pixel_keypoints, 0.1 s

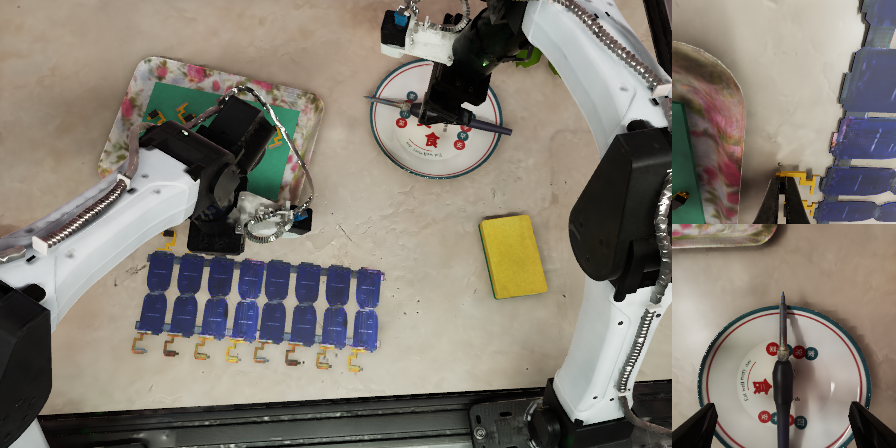R 133 -185 735, -34 19 92, 26 -92 29, 92. L -148 10 750, -3 28 96, -6 96 -28, 7. Camera 750, 2 -27 -96

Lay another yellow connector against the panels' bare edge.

R649232500588353499605244501 L379474502394524503396503501
